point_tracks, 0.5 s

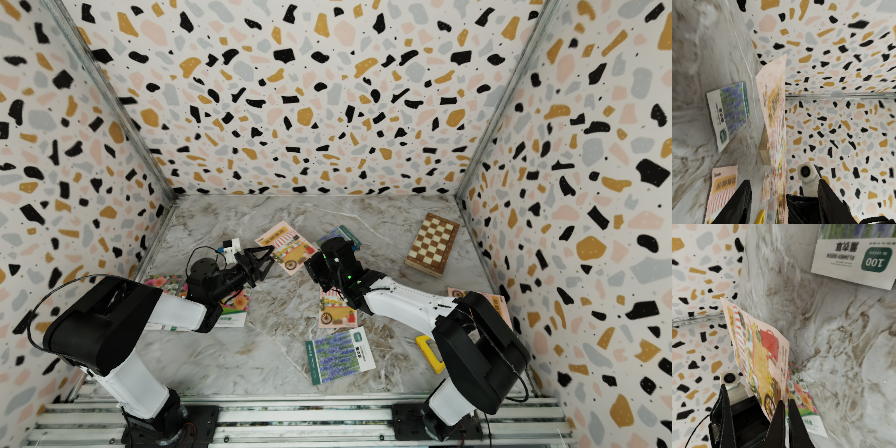R -77 110 770, -61 -10 79, 38 84 40, 3. L -186 86 787, 70 -49 52, 9 -67 -74, 46. Camera 797, 1 -64 -77
0: (334.5, 274.1, 0.676)
1: (306.8, 260.2, 0.766)
2: (310.3, 266.8, 0.775)
10: (232.8, 279.2, 0.724)
11: (269.5, 247.1, 0.762)
12: (271.5, 260.7, 0.811)

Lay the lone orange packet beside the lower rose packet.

0: (334.5, 274.0, 0.676)
1: (307.0, 260.7, 0.766)
2: (310.0, 266.3, 0.774)
10: (234.3, 279.4, 0.729)
11: (270.9, 249.9, 0.775)
12: (272.4, 258.6, 0.806)
